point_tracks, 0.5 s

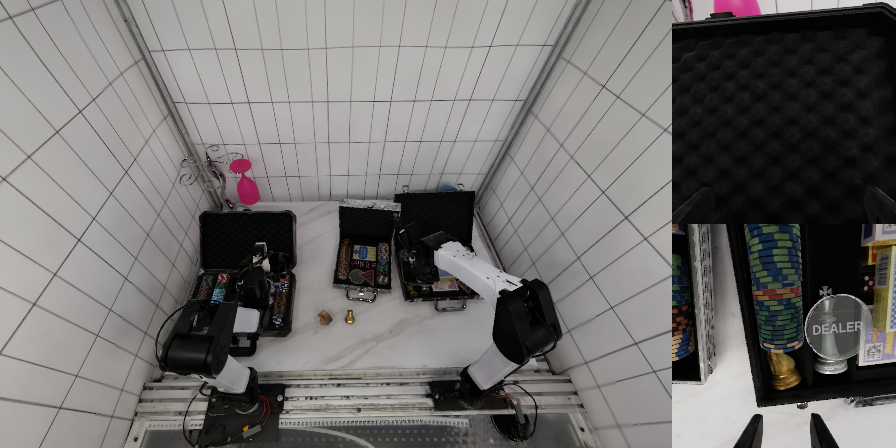R 256 184 875, 9 53 84, 100 -3 -9, 30. L -238 111 918, -11 -60 79, 99 -3 11, 93. Camera 888, -1 -64 -77
0: (422.2, 266.6, 0.774)
1: (407.8, 281.5, 0.877)
2: (423.7, 281.3, 0.873)
10: (261.8, 284.5, 0.823)
11: (282.5, 256.1, 0.924)
12: (248.3, 257.6, 0.911)

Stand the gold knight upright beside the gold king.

0: (423.8, 263.4, 0.813)
1: (410.4, 287.8, 0.893)
2: (425.4, 286.7, 0.893)
